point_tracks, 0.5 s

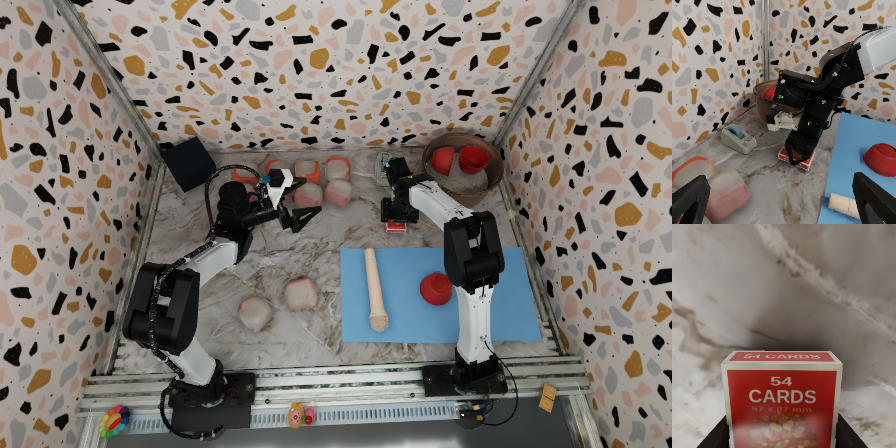R 180 -18 1101, -1 29 96, 100 3 0, 58. L -66 -69 885, 91 -33 24, 41 75 -52, 93. Camera 978, 1 -49 -87
0: (402.9, 204.6, 0.986)
1: (382.6, 217.6, 1.101)
2: (408.5, 218.5, 1.101)
10: (261.5, 211.2, 0.856)
11: (318.0, 212.6, 0.856)
12: (300.7, 179.3, 0.914)

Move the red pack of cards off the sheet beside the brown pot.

0: (401.3, 206.2, 0.993)
1: (382.6, 218.8, 1.109)
2: (406.3, 219.5, 1.108)
10: (272.2, 205.0, 0.857)
11: (327.8, 208.6, 0.838)
12: (313.7, 170.4, 0.889)
